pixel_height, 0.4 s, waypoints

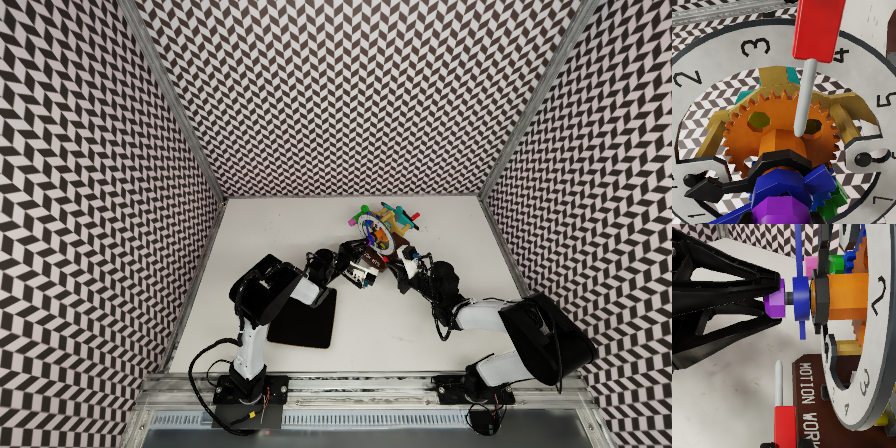R 159 757 446, -66 24 71, 73 2 68, 9. L 80 737 510, 75 0 66, -9 99 11, 24. Camera 881, -1 78 63, 100 2 0

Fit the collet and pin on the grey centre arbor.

R390263126499500500491 L365243143500499500476
